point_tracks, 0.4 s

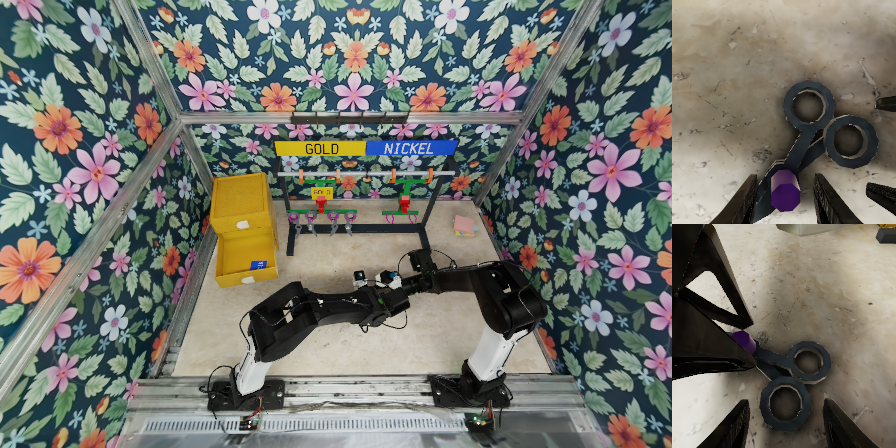R 137 235 909, -86 35 38, -2 -77 64, 53. L 77 267 884, -10 17 98, 99 -12 12, 37. Camera 886, 0 -63 -77
0: (412.2, 285.5, 0.863)
1: (378.7, 305.4, 0.886)
2: (376.1, 284.9, 0.932)
10: (367.8, 312.0, 0.766)
11: (368.5, 305.4, 0.887)
12: (351.2, 308.2, 0.880)

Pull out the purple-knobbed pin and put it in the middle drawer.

0: (409.4, 289.0, 0.873)
1: (376.4, 308.2, 0.898)
2: (374.4, 287.9, 0.946)
10: (367.8, 312.0, 0.766)
11: (368.5, 305.4, 0.887)
12: (351.1, 308.2, 0.880)
